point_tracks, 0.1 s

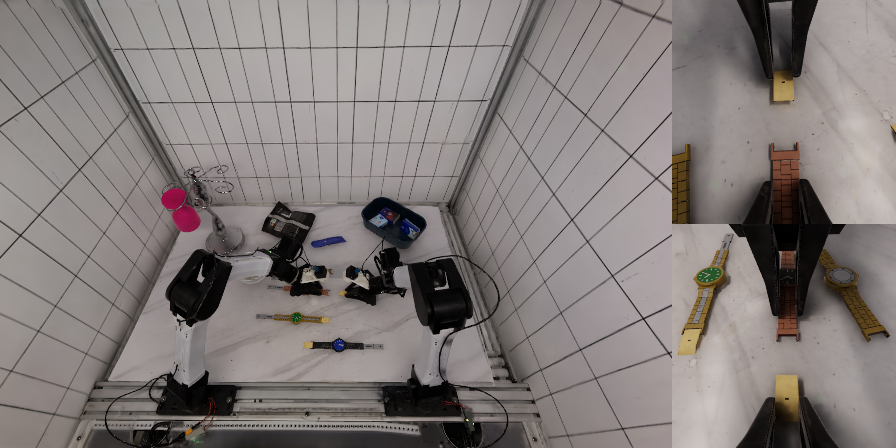R 43 232 956, -82 32 47, 11 -72 69, 16. L -60 227 968, 72 53 45, -14 75 -65, 18. Camera 891, -1 -66 -75
0: (380.6, 284.5, 0.900)
1: (348.4, 297.1, 0.944)
2: (349.2, 287.8, 0.968)
10: (290.8, 274.6, 0.913)
11: (317.5, 295.3, 0.955)
12: (319.5, 285.2, 0.980)

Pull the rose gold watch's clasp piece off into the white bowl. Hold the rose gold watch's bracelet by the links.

0: (380.6, 282.7, 0.896)
1: (348.0, 292.6, 0.944)
2: (348.4, 287.3, 0.958)
10: (289.0, 274.7, 0.915)
11: (315.9, 292.8, 0.965)
12: (316.8, 287.6, 0.979)
